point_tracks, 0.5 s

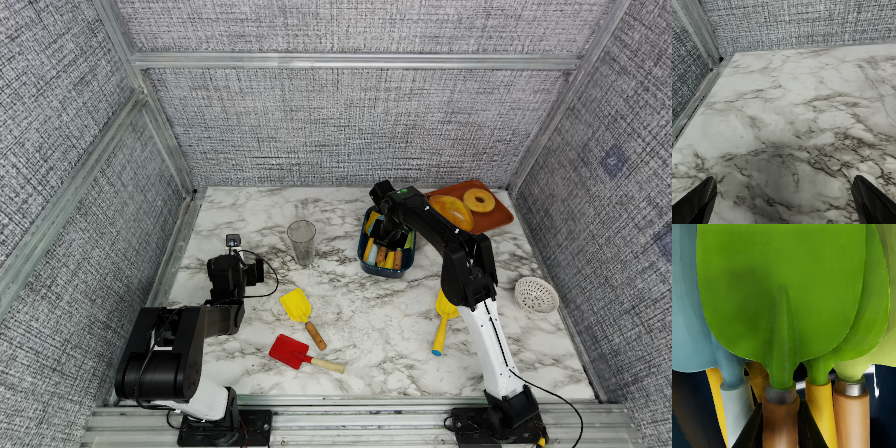R 147 72 1032, -6 53 84, 92 35 -15, 21. L -269 96 936, -15 -43 89, 99 -1 16, 91. Camera 883, 1 -63 -78
0: (392.1, 227.1, 0.930)
1: (377.8, 245.3, 1.035)
2: (390.6, 250.1, 1.028)
10: (233.8, 284.2, 0.829)
11: (259.4, 257.9, 0.945)
12: (217.8, 259.2, 0.926)

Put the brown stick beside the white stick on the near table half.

0: (407.5, 213.5, 0.836)
1: (394.0, 235.7, 0.940)
2: (400.7, 238.7, 0.936)
10: (233.8, 284.2, 0.829)
11: (259.3, 257.9, 0.945)
12: (217.8, 259.2, 0.926)
